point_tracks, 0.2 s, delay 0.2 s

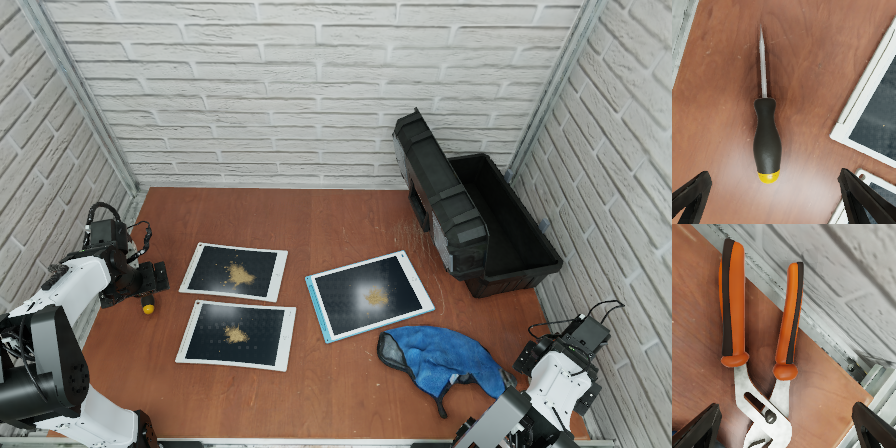R 450 323 808, 41 45 79, 67 44 -59, 93. L -452 153 914, -12 34 93, 94 -27 22, 93. Camera 885, 1 -63 -77
0: (556.0, 371.7, 0.712)
1: (527.4, 362.7, 0.841)
2: (582.2, 399.7, 0.774)
10: (123.0, 278.4, 0.803)
11: (167.8, 282.1, 0.927)
12: (117.1, 297.0, 0.902)

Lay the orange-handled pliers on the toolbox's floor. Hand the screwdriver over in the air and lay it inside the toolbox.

0: (563.4, 363.9, 0.718)
1: (531.3, 344.6, 0.850)
2: (580.0, 386.8, 0.795)
10: (119.3, 277.7, 0.804)
11: (164.7, 285.8, 0.926)
12: (113.6, 301.6, 0.898)
